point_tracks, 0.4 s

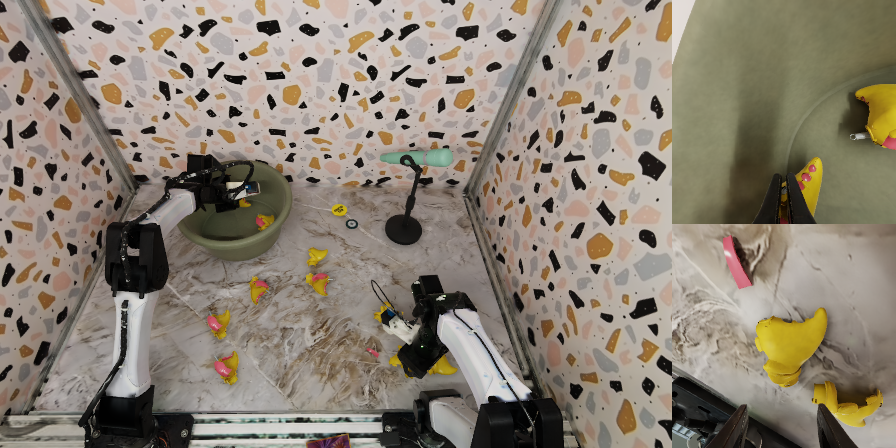R 182 320 813, -9 70 71, 73 -44 52, 49. L -290 -91 1100, 43 -5 90, 16 99 -2, 4. Camera 876, 3 -65 -76
0: (430.3, 339.2, 0.728)
1: (406.2, 373.7, 0.795)
2: (424.8, 354.3, 0.831)
10: (213.6, 193.6, 0.992)
11: (242.9, 198.4, 1.100)
12: (241.7, 190.8, 1.100)

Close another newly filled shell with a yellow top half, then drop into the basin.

0: (430.1, 339.2, 0.728)
1: (406.0, 373.8, 0.795)
2: (424.8, 354.2, 0.831)
10: (216.8, 197.8, 1.015)
11: (245.1, 201.1, 1.123)
12: (244.1, 194.8, 1.123)
